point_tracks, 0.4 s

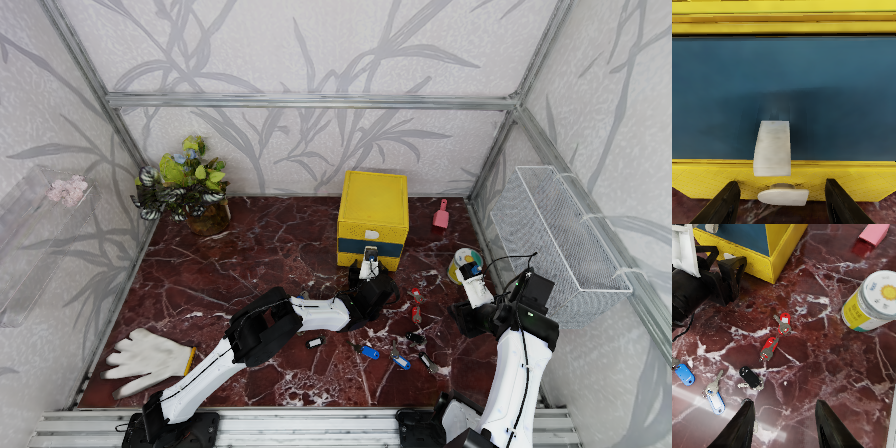R 291 195 772, -23 3 97, 94 -25 23, 47. L 95 120 988, 7 -56 83, 100 7 -4, 64. Camera 898, 1 -63 -78
0: (496.6, 320.5, 0.656)
1: (448.2, 312.0, 0.764)
2: (472.4, 303.1, 0.780)
10: (367.9, 293.5, 0.889)
11: (381.7, 265.2, 0.986)
12: (353.7, 263.1, 0.990)

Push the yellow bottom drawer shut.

0: (496.6, 320.5, 0.656)
1: (447.9, 312.1, 0.764)
2: (472.7, 303.1, 0.780)
10: (367.5, 292.7, 0.900)
11: (381.5, 265.5, 0.998)
12: (353.8, 262.9, 1.002)
